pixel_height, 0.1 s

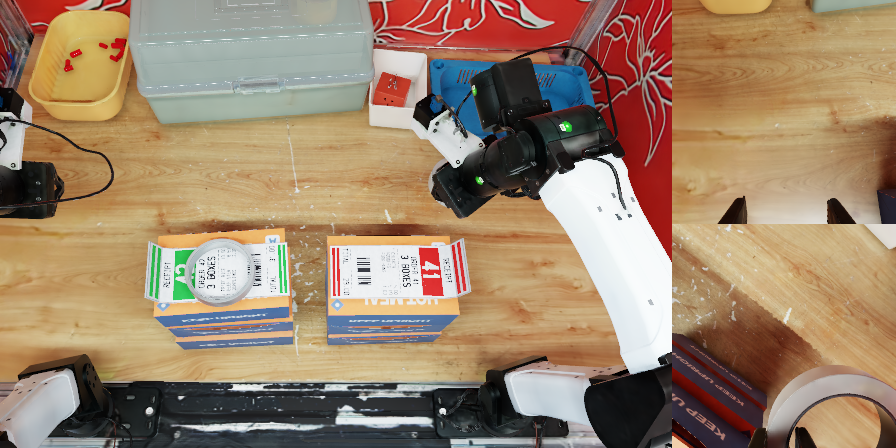R 177 630 390, -25 91 33, 78 -1 63, 12. L -357 618 371, -1 83 55, 100 1 0, 40. Camera 852, 4 88 47, 100 -5 0

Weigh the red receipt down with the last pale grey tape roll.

R423196230494498499488 L039187234500500500499
